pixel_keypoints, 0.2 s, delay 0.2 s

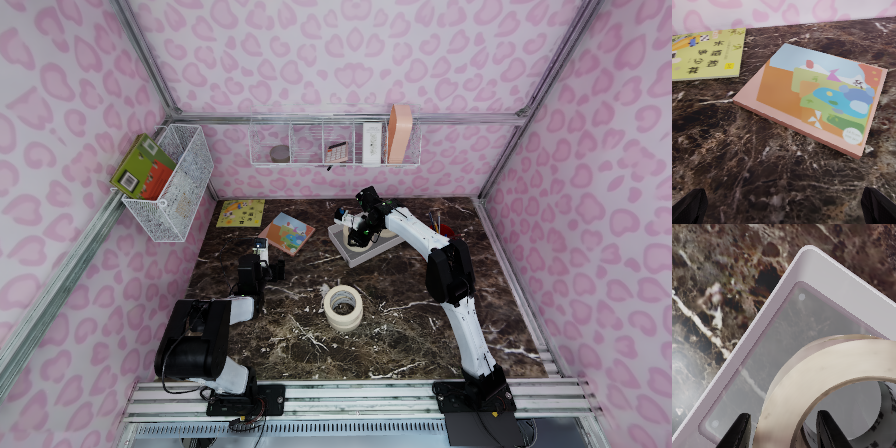R 61 55 997, -41 41 82, 44 -69 57, 39. L -232 116 942, 0 -40 92, 100 5 2, 92. Camera 879, -1 -63 -78

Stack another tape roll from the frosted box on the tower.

R534504501515530505519517497 L422582500
